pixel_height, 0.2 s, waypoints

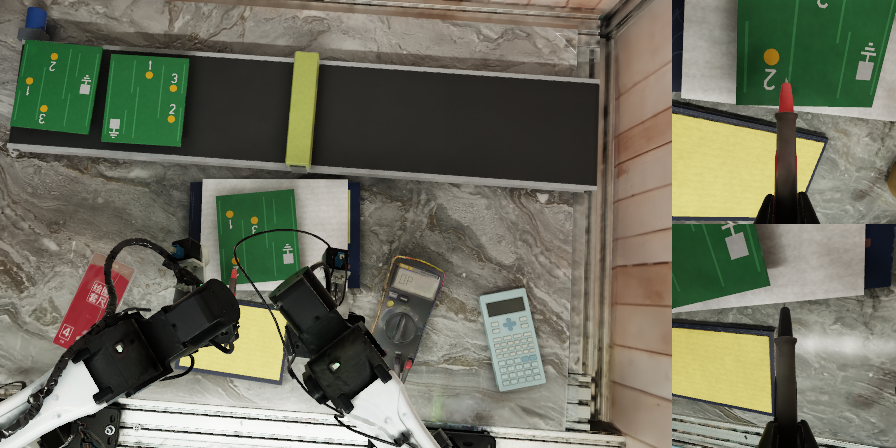R -43 853 -53, -23 97 9, 96 24 -15, 12. L -173 864 -31, 26 95 18, 94 -30 18, 12. Camera 981, -1 99 11, 100 1 0

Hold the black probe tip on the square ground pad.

R314338132525479497488 L225319114530509505488
